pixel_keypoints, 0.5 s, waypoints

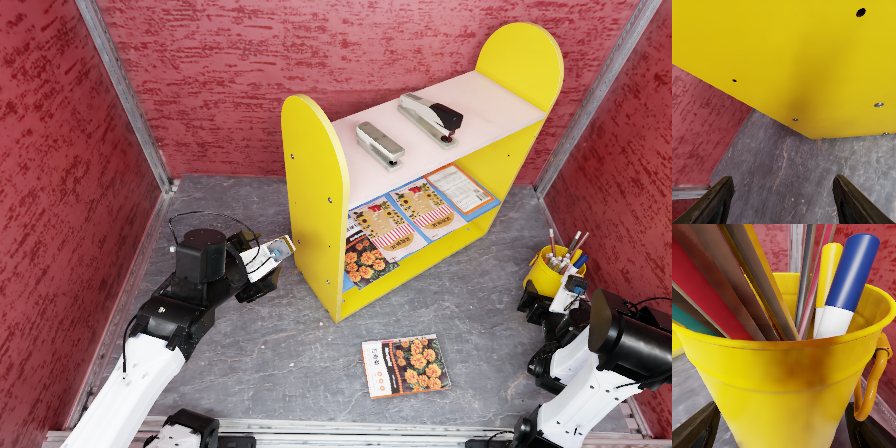R 503 156 920, 28 -58 76, 96 24 -16, 86. L -136 58 746, 40 -30 87, 50 86 7, 67. Camera 871, 2 -64 -77

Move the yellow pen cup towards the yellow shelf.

R677628546683573527709597516 L389585499442576499417514499
